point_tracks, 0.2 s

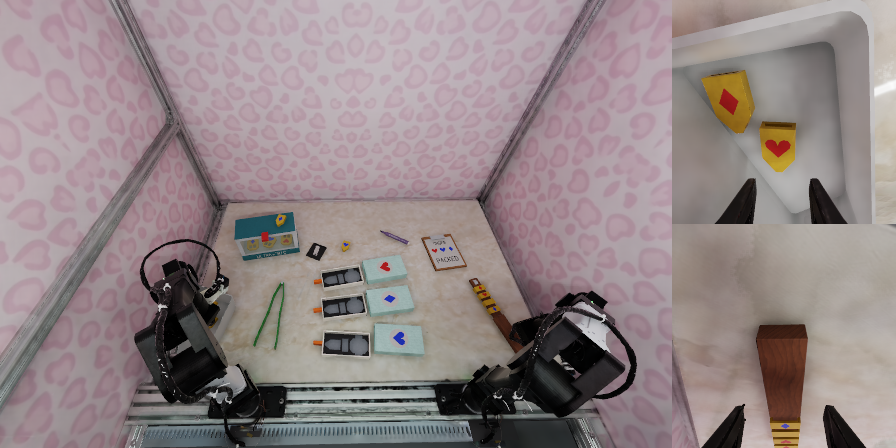R 540 320 814, -5 47 88, -96 21 -17, 52. L -395 290 850, -9 61 79, 90 40 -20, 36. Camera 893, 0 -64 -77
0: (551.4, 328.2, 0.709)
1: (531.9, 330.6, 0.820)
2: (510.7, 337.4, 0.808)
10: (194.0, 304.3, 0.756)
11: (213.5, 323.9, 0.845)
12: (198.6, 315.3, 0.856)

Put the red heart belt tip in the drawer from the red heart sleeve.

0: (551.5, 328.1, 0.709)
1: (531.9, 330.6, 0.820)
2: (510.9, 337.3, 0.808)
10: (195.2, 304.0, 0.766)
11: (214.3, 322.4, 0.857)
12: (199.4, 314.0, 0.867)
